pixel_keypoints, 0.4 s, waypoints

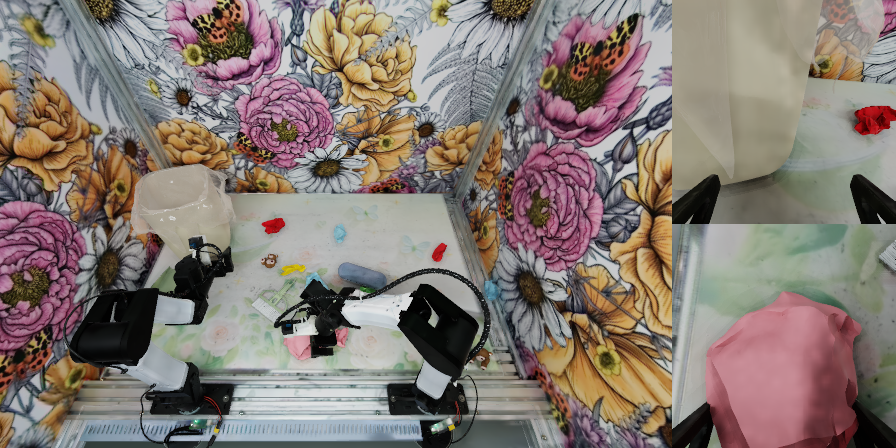R -68 332 840, -41 64 65, -16 -76 63, 93. L -396 90 935, -8 -57 82, 100 -10 2, 94. Camera 878, 0 -64 -77

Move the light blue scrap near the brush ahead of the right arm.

R494625447478686449478622462 L368581500397539500359544500
